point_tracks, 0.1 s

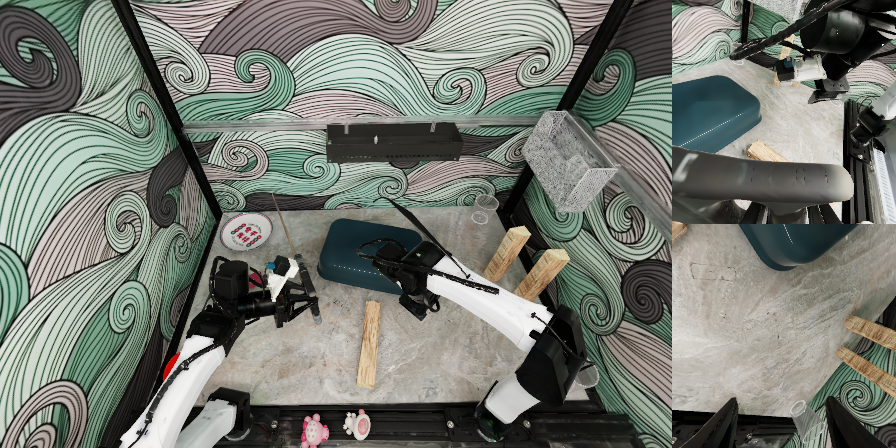R 234 187 782, 40 37 83, 62 -78 5, 66. L -59 169 722, 93 -6 36, 34 48 -81, 27. Camera 897, -3 -67 -74
0: (420.0, 288.4, 0.682)
1: (418.1, 311.4, 0.780)
2: (438.6, 284.6, 0.785)
10: (258.3, 304.2, 0.679)
11: (313.6, 303.4, 0.703)
12: (308.1, 290.0, 0.741)

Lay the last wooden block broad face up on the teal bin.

0: (411.4, 300.6, 0.680)
1: (404.7, 319.6, 0.784)
2: (430.2, 297.5, 0.783)
10: (258.3, 304.1, 0.679)
11: (312.0, 299.3, 0.714)
12: (309.6, 293.6, 0.730)
